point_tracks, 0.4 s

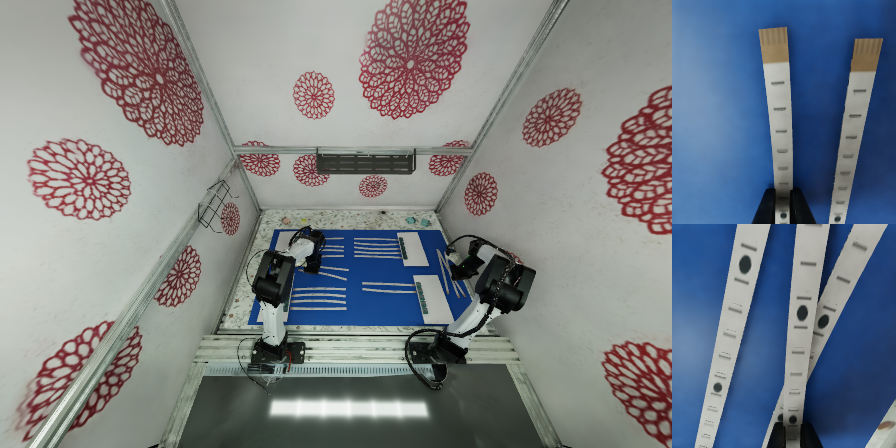R 578 262 912, -1 65 76, 98 -13 13, 8. L -107 235 938, 0 65 76, 17 -75 64, 8. Camera 881, 0 -65 -76
0: (468.7, 266.0, 0.821)
1: (452.5, 278.5, 0.910)
2: (457.7, 277.5, 0.914)
10: (312.1, 258.9, 0.847)
11: (315.2, 268.6, 0.947)
12: (313.8, 273.7, 0.929)

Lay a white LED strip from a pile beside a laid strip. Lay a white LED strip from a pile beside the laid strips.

0: (466.7, 262.7, 0.779)
1: (451.2, 276.3, 0.868)
2: (455.3, 274.5, 0.873)
10: (312.2, 259.3, 0.791)
11: (315.1, 270.0, 0.889)
12: (314.5, 274.6, 0.874)
